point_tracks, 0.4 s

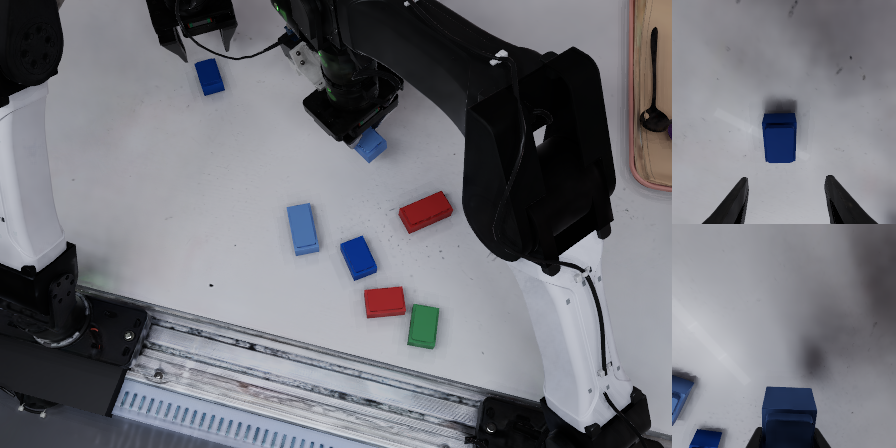R 30 -119 745, 12 35 93, 75 -64 14, 31. L -185 -248 822, 2 41 91, 95 -30 11, 53. Camera 720, -1 -41 -91
0: (349.9, 75.1, 0.634)
1: (344.5, 142.9, 0.741)
2: (374.3, 118.1, 0.749)
10: (181.9, -20.7, 0.713)
11: (229.4, 40.4, 0.826)
12: (179.1, 54.1, 0.818)

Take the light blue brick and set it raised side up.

0: (350.8, 89.8, 0.683)
1: (338.8, 152.3, 0.788)
2: (361.2, 139.3, 0.796)
10: (182.8, -18.6, 0.718)
11: (228.0, 42.7, 0.832)
12: (178.3, 55.7, 0.822)
